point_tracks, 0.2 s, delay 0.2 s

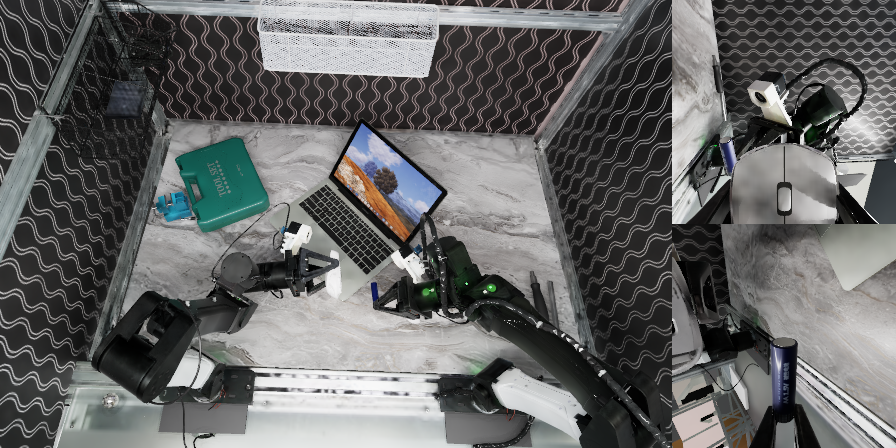R 93 168 853, -82 27 51, 58 37 73, 13. L -7 93 834, 99 -11 -3, -7 -48 -87, 57. Camera 989, 2 -47 -88
0: (435.8, 294.4, 0.792)
1: (377.0, 303.6, 0.841)
2: (385.0, 307.2, 0.865)
10: (273.8, 276.0, 0.837)
11: (331.1, 262.3, 0.800)
12: (334.2, 277.1, 0.868)

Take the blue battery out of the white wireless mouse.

0: (406.9, 307.6, 0.834)
1: (378.9, 316.3, 0.938)
2: (390.4, 317.6, 0.945)
10: (274.2, 276.6, 0.837)
11: (331.8, 264.3, 0.804)
12: (334.5, 277.1, 0.863)
